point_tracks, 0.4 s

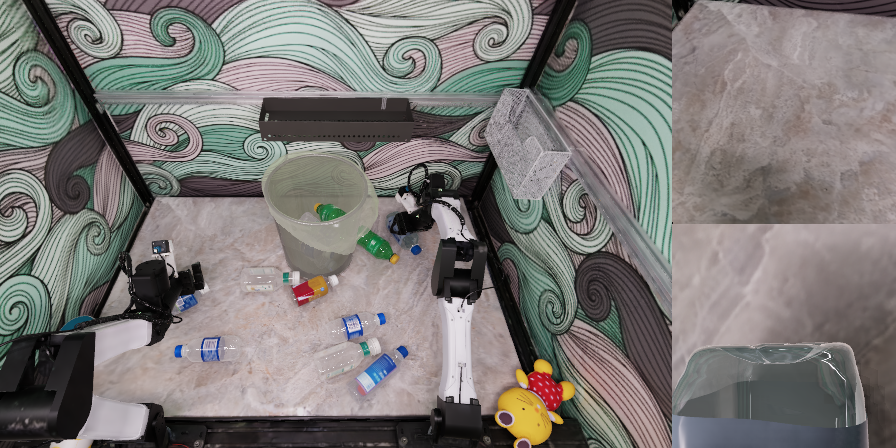R 206 16 1117, -42 31 85, 87 -12 47, 57. L -411 116 911, -16 -37 92, 98 -12 12, 94. Camera 881, 1 -65 -76
0: (423.7, 216.7, 1.014)
1: (390.3, 230.3, 1.098)
2: (409.1, 227.4, 1.135)
10: (166.2, 293.2, 0.801)
11: (201.9, 265.1, 0.918)
12: (156.7, 271.0, 0.904)

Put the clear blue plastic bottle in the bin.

0: (425.3, 214.9, 1.002)
1: (396.5, 228.0, 1.095)
2: (405.5, 226.6, 1.113)
10: (166.2, 293.1, 0.801)
11: (201.8, 265.0, 0.918)
12: (156.6, 271.0, 0.904)
